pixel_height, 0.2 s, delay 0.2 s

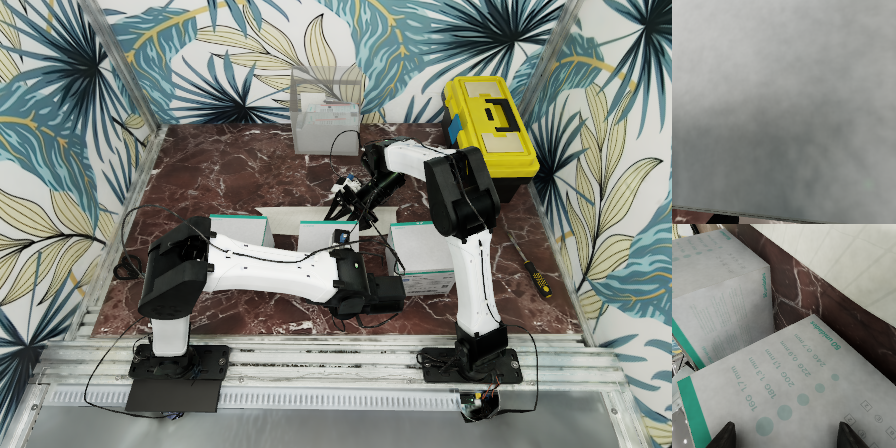R -9 743 499, -75 51 -42, 57 82 -2, 56. L -23 730 348, -17 79 58, 97 23 -3, 55. Camera 832, -1 83 56, 100 1 0

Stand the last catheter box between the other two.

R333233078496496504499 L327285088501498499501
